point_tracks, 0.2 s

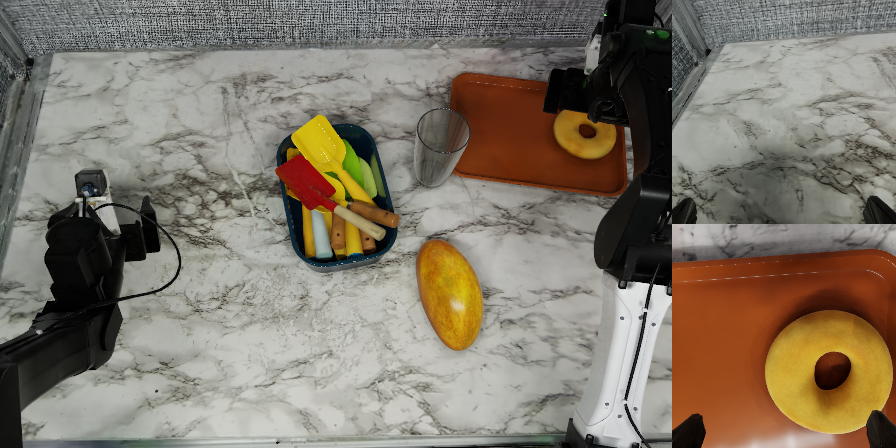R 399 -187 955, 7 11 99, 98 19 -9, 90. L -333 -26 861, -17 -64 74, 98 -7 17, 91. Camera 881, 0 -41 -91
0: (606.8, 85.5, 0.836)
1: (544.3, 104.8, 0.960)
2: (612.1, 116.6, 0.950)
10: (101.4, 262.9, 0.771)
11: (150.7, 204.4, 0.870)
12: (72.1, 209.2, 0.851)

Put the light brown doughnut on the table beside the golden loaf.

0: (607.0, 85.0, 0.834)
1: (544.2, 104.1, 0.958)
2: (612.8, 116.0, 0.948)
10: (101.3, 262.8, 0.771)
11: (150.7, 204.3, 0.870)
12: (72.1, 209.1, 0.851)
